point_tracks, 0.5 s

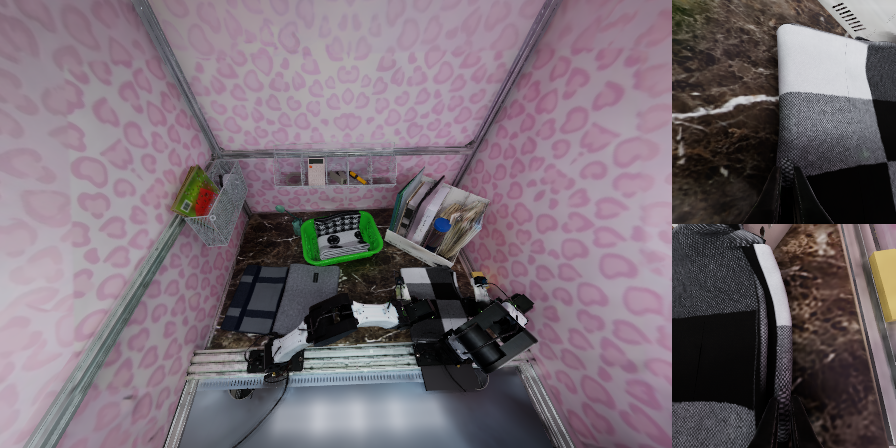R 531 314 846, -4 5 100, 99 10 3, 9. L 294 313 861, 35 -3 93, 91 -23 -35, 9. Camera 898, -2 -64 -77
0: (488.4, 311.8, 0.726)
1: (462.2, 300.4, 0.846)
2: (469.2, 301.0, 0.846)
10: (405.4, 311.4, 0.748)
11: (410.2, 298.9, 0.855)
12: (403.0, 299.6, 0.866)

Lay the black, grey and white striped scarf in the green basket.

0: (467.0, 308.6, 0.733)
1: (442.9, 297.7, 0.850)
2: (447.4, 298.0, 0.853)
10: (385.5, 310.6, 0.745)
11: (390.1, 298.6, 0.857)
12: (385.3, 299.2, 0.863)
